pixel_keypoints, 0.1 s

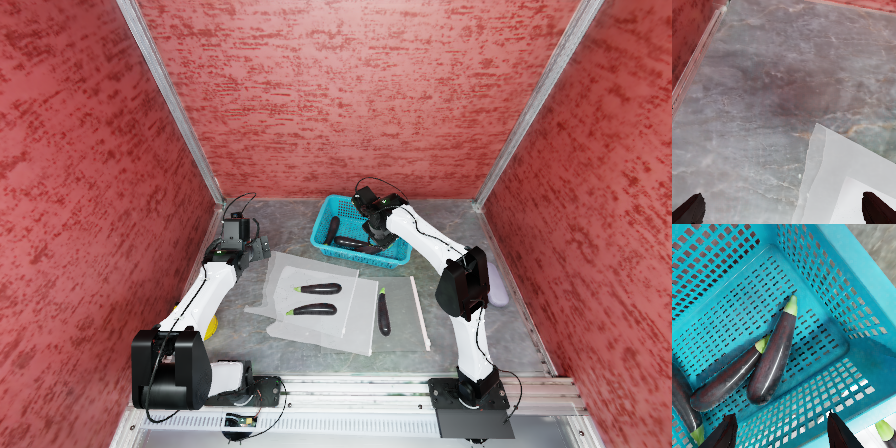R 149 44 895, 19 29 94, 64 69 -34, 51. L -278 76 854, -18 -5 98, 97 -19 17, 91. Camera 880, 0 -64 -77

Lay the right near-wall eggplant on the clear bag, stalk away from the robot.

R541503557541509546551529545 L407545500429532499397541501
